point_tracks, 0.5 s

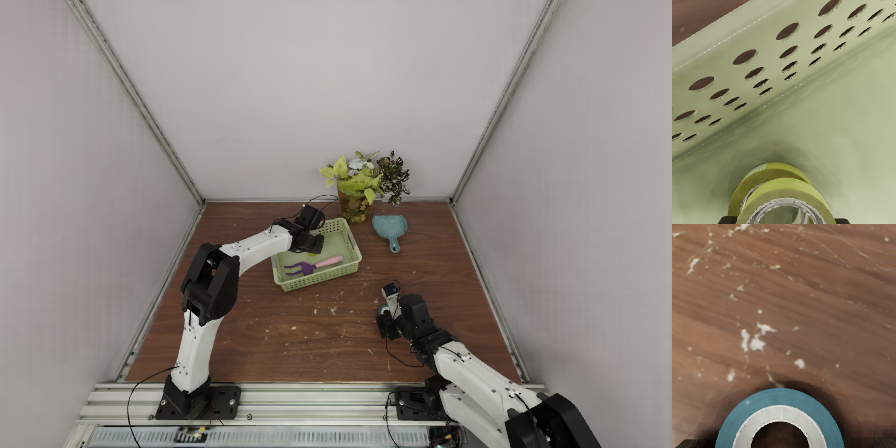R 171 288 776, -22 5 98, 93 -28 22, 75. L -85 78 910, 13 20 97, 97 18 -16, 42. Camera 794, -2 -65 -76
0: (408.5, 327.7, 0.659)
1: (376.1, 319.5, 0.766)
2: (402.5, 308.6, 0.787)
10: (305.3, 240.4, 0.794)
11: (321.2, 246.4, 0.905)
12: (305.5, 243.2, 0.915)

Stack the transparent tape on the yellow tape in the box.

0: (408.1, 328.5, 0.659)
1: (375.4, 320.1, 0.765)
2: (402.0, 309.0, 0.787)
10: (304.5, 241.6, 0.799)
11: (318.8, 247.2, 0.911)
12: (306.6, 244.6, 0.919)
